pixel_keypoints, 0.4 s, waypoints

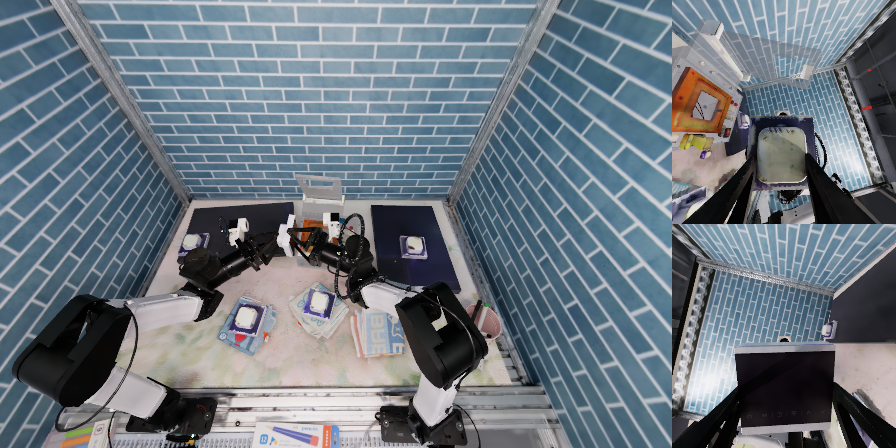R -110 39 688, -91 -38 19, 1 43 90, 87. L -161 41 686, 82 -50 26, 0 -45 -89, 51. Camera 800, 1 -64 -77

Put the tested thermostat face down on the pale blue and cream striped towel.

R498550505456517535460531480 L402559506442520534444527480
